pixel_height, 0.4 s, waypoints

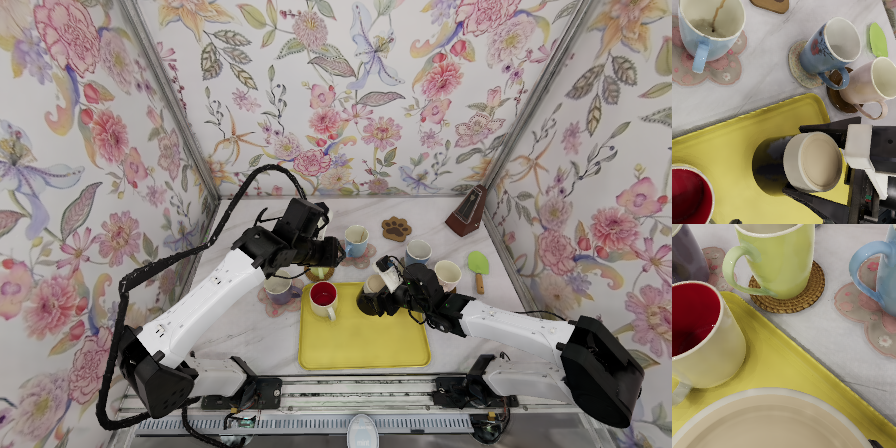R 109 736 393, -65 56 51, 68 13 72, 77. L -1 579 404, 56 72 41, 83 -47 -31, 32. Camera 860, 0 75 66, 100 0 0

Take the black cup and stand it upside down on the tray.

R374293101505498489459 L334260268496501508499
